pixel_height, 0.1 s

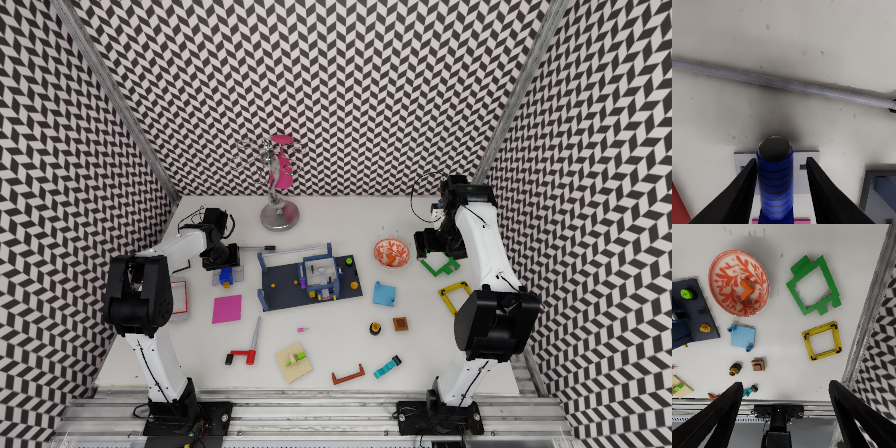R 262 682 445, -1 100 9, 100 0 1, 90. L -357 851 529, -5 97 24, 98 0 18, 49. Camera 880, -1 77 63, 100 1 0

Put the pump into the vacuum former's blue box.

R437257198 L227264029500500500499
